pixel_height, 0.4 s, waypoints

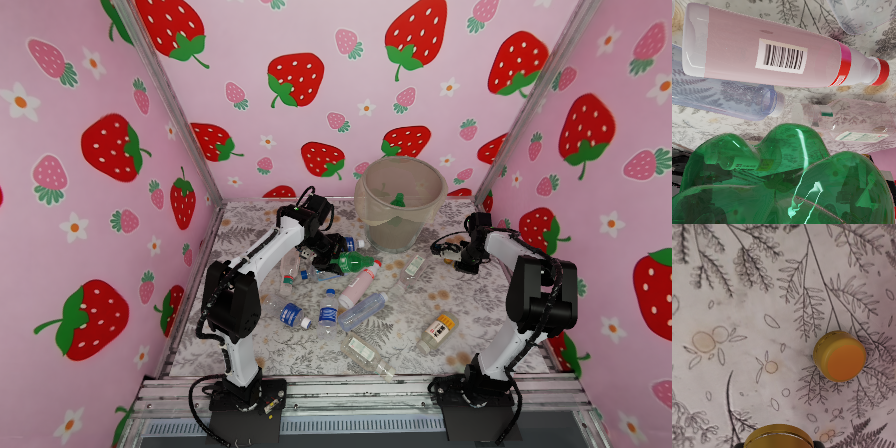R 420 821 492, 2 97 23, 31 -23 92, 29. L 15 703 427, 58 81 -8, 31 -14 94, 57. Camera 883, -1 77 64, 100 1 0

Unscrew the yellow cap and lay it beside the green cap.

R457272027494502499483 L343264179500500500494
